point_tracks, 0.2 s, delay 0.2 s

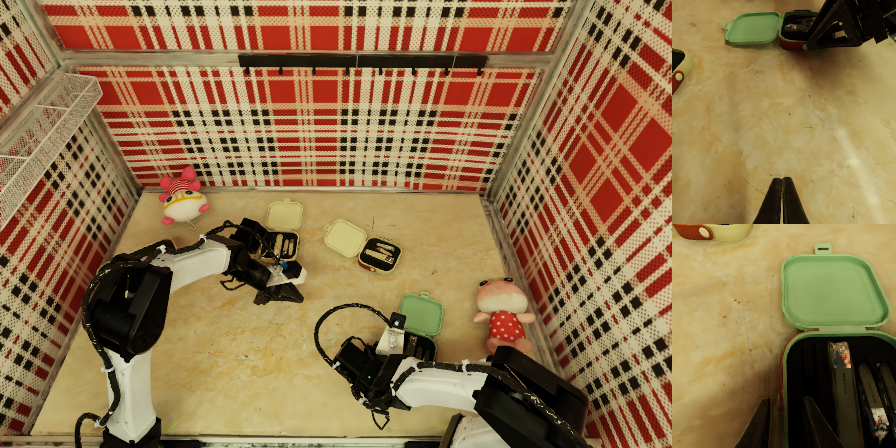R 125 291 873, 25 -9 96, 94 26 -22, 22. L -92 178 905, 78 52 33, -23 74 -63, 0. Camera 883, 1 -64 -76
0: (383.0, 374.1, 0.757)
1: (380.9, 346.4, 0.877)
2: (398.7, 352.5, 0.868)
10: (254.8, 274.2, 0.865)
11: (296.4, 301.7, 0.898)
12: (298.8, 294.5, 0.911)

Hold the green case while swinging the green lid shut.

0: (383.0, 374.1, 0.757)
1: (381.0, 346.5, 0.877)
2: (398.5, 352.6, 0.868)
10: (255.3, 274.2, 0.863)
11: (297.0, 302.2, 0.894)
12: (299.6, 295.0, 0.907)
